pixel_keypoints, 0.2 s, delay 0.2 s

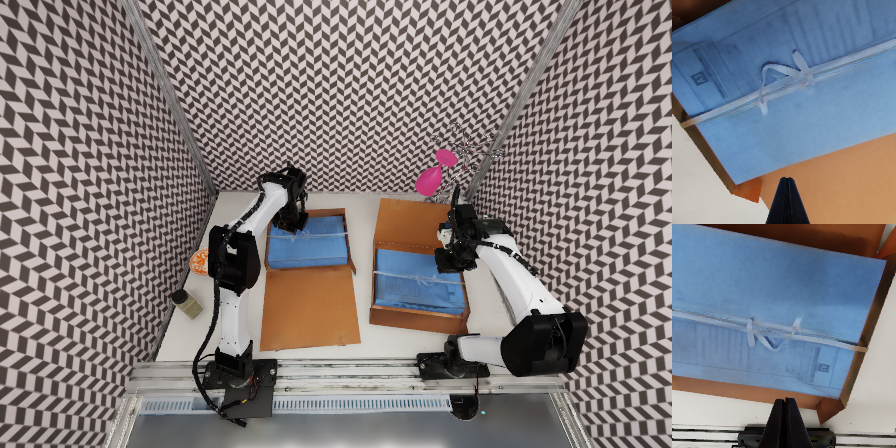R 325 135 828, -3 49 87, 100 -4 6, 0. L -142 27 932, 1 54 84, 95 24 -17, 0. Camera 889, 2 -63 -78

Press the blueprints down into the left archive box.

R620552528601577520608577520 L457500556463533542458531542
